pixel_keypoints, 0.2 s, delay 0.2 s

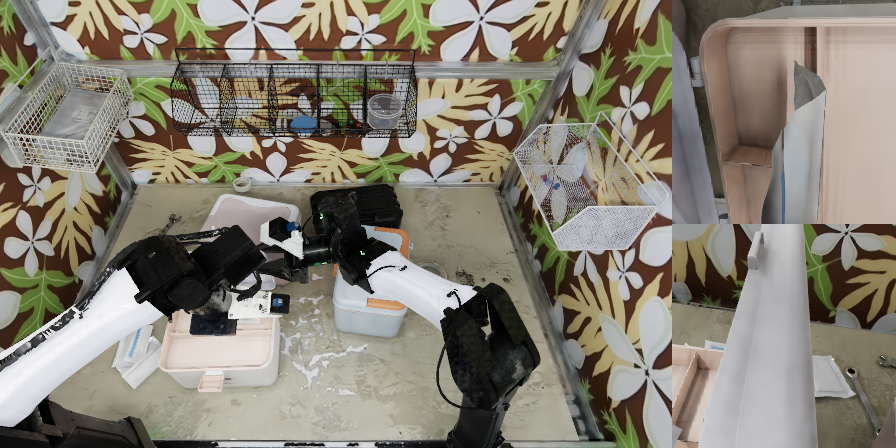R -147 69 751, -98 16 14, -7 -86 51, 42. L -189 152 691, 0 36 93, -2 93 -36, 1. Camera 876, 0 -63 -78

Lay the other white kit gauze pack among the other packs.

R484539500423573502424534498 L294582483322603492323591488
